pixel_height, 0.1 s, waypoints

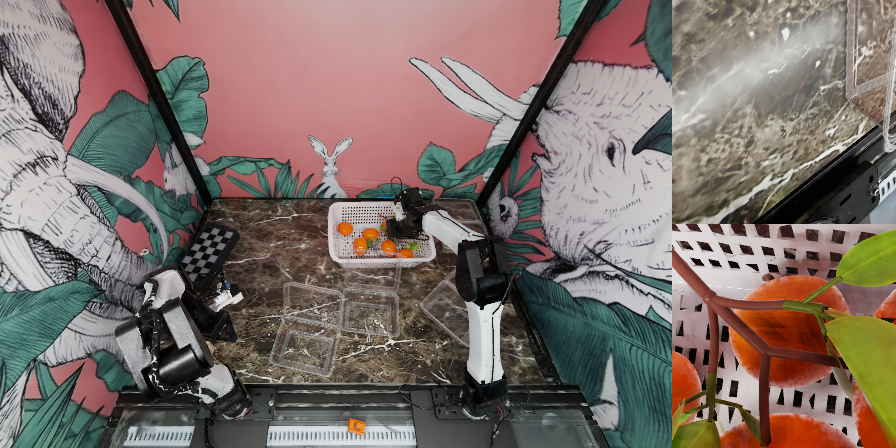R 221 814 641, -19 89 42, 98 15 14, 53. L -270 786 261, 51 84 -18, 80 -54 -27, 15. Camera 882, 1 77 64, 100 -1 0

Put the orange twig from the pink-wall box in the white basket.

R394232070502501500495 L231337096500500501501
